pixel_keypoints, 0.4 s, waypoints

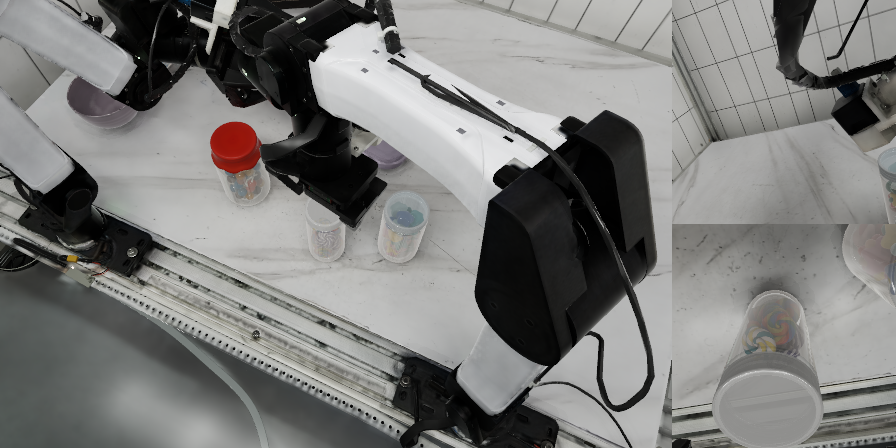R -11 -26 608, 2 48 88, 79 53 -30, 82. L -58 -210 619, 96 20 -19, -23 96 -17, 82. Camera 681, 0 -45 -89

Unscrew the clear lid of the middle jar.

R487402557460453545519512553 L368234500445304501464201500
